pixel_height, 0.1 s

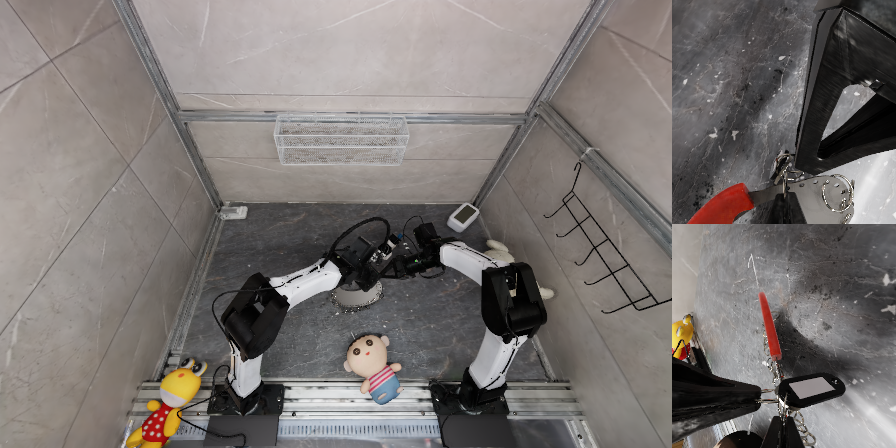R 168 798 435, -81 59 -4, 54 77 33, 2. L 128 792 428, 49 81 32, 59 -3 -81, 2. Camera 905, 1 78 63, 100 -1 0

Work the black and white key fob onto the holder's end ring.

R387282100486489493498 L374275122522524511498
